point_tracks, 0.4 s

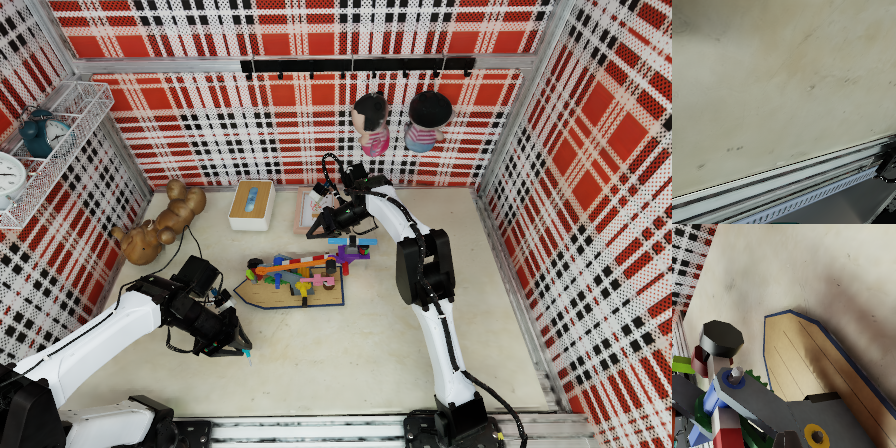R -65 29 932, -83 45 32, 41 11 91, 0. L -201 269 771, 57 62 54, 81 -55 -21, 19. Camera 879, -1 -64 -77
0: (350.0, 213.9, 0.893)
1: (309.5, 234.8, 0.922)
2: (313.1, 235.4, 0.941)
10: (200.4, 321.9, 0.706)
11: (250.0, 343.6, 0.767)
12: (236.4, 352.2, 0.775)

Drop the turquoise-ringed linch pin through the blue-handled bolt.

0: (350.0, 214.0, 0.893)
1: (309.5, 234.8, 0.922)
2: (313.1, 235.4, 0.940)
10: (192.9, 313.7, 0.684)
11: (246.9, 333.3, 0.743)
12: (241.1, 336.5, 0.752)
